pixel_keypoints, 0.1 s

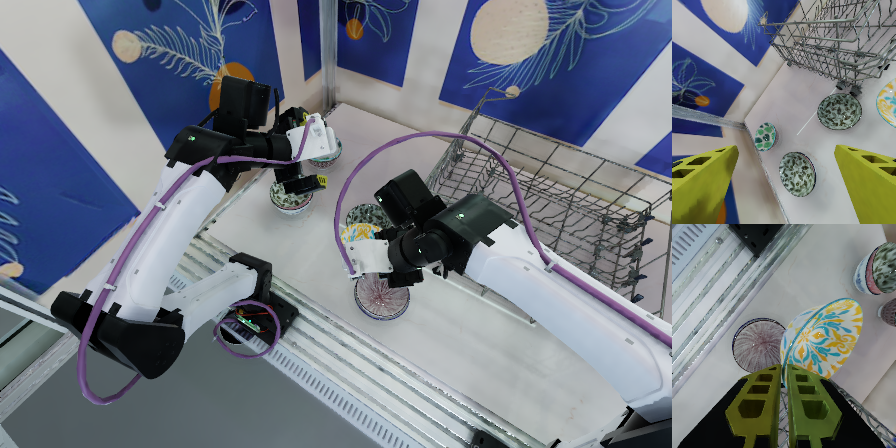R 86 79 589, -26 31 91, -13 -95 28, 4. L -38 -138 609, 61 -14 78, 22 98 0, 93. Camera 708, 0 -58 -82

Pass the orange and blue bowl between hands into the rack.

R602546422555570431553555425 L431404488489452475482363471
